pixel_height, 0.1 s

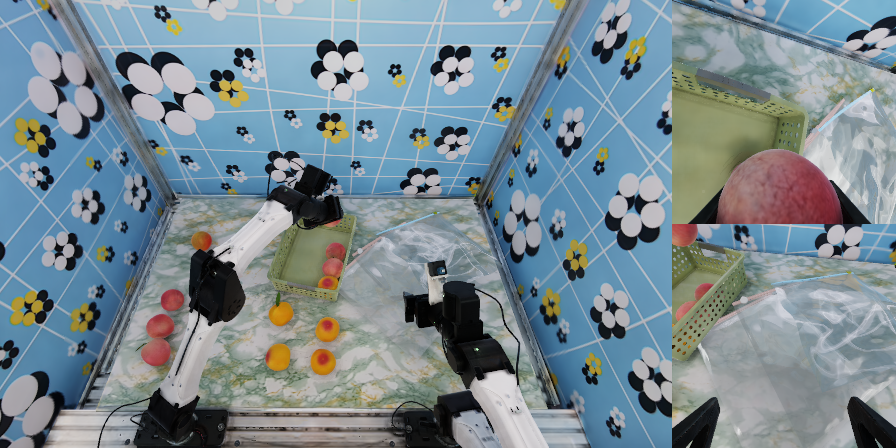R 214 728 377, -12 58 81, 99 0 15, 92. L -16 737 636, 38 78 50, 90 -44 1, 64. Camera 904, 0 77 63, 100 0 0

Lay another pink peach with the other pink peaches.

R425294176500500500501 L310213211505502508495
